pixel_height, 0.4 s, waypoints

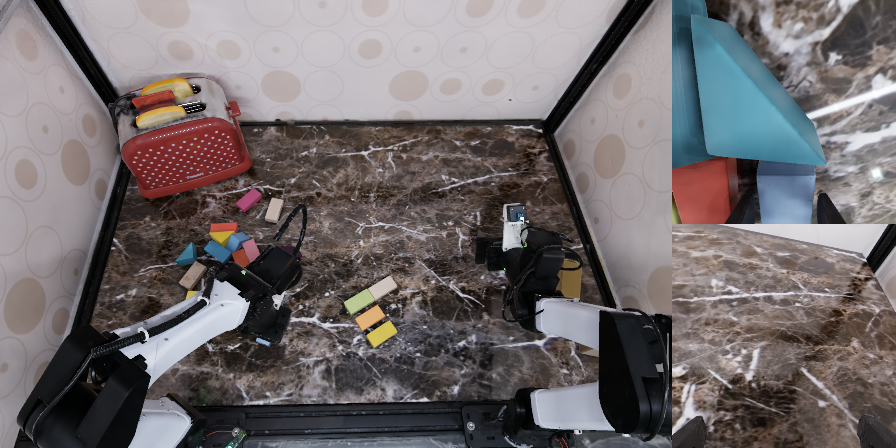R 377 773 398, 10 49 87, 98 -19 0, 93. L -130 815 200, 1 100 2, 94 0 -33, 37. Camera 836, 1 88 48, 100 -1 0

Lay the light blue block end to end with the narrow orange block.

L268328017499500501499
